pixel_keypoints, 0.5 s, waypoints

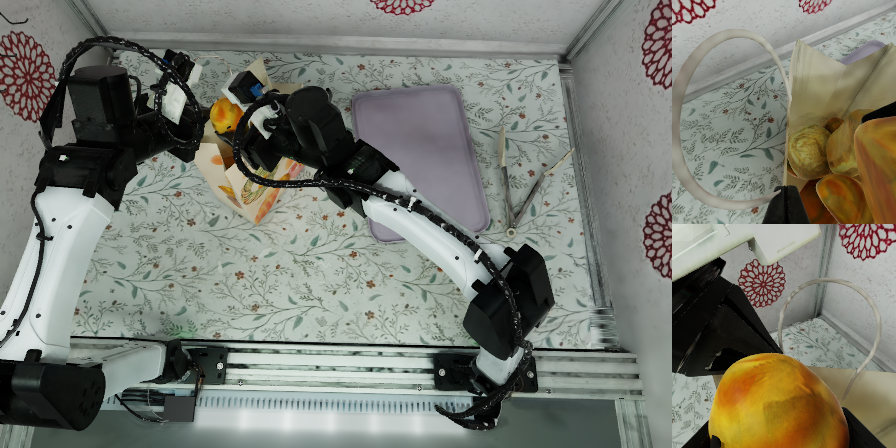R -157 -165 659, -84 -36 40, 48 -83 28, 63. L -219 -181 679, 42 -47 78, 84 53 -13, 2. Camera 874, 1 -29 -96

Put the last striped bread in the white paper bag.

R463376495388373494414317492 L312370500372341501364333500
